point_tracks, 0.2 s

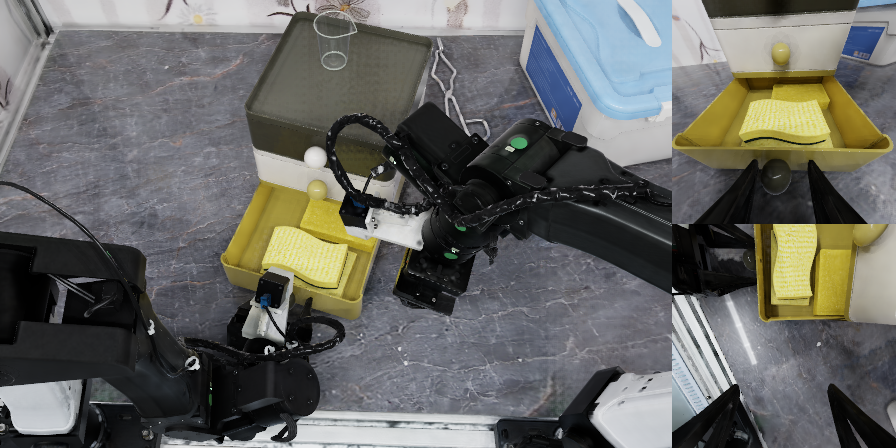R 101 51 697, -18 39 90, 33 -84 43, 88. L -64 105 794, 26 -61 75, 96 26 -12, 51. Camera 773, -1 -52 -85
0: (459.6, 227.6, 0.589)
1: (409.1, 308.6, 0.673)
2: (433.6, 228.4, 0.720)
10: (256.0, 373.1, 0.704)
11: (313.9, 309.5, 0.790)
12: (263.6, 294.6, 0.799)

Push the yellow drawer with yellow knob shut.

0: (484.8, 239.1, 0.583)
1: (434.0, 324.3, 0.663)
2: (455.4, 242.3, 0.714)
10: (265.7, 345.6, 0.723)
11: (324.2, 286.6, 0.806)
12: (275.4, 271.7, 0.817)
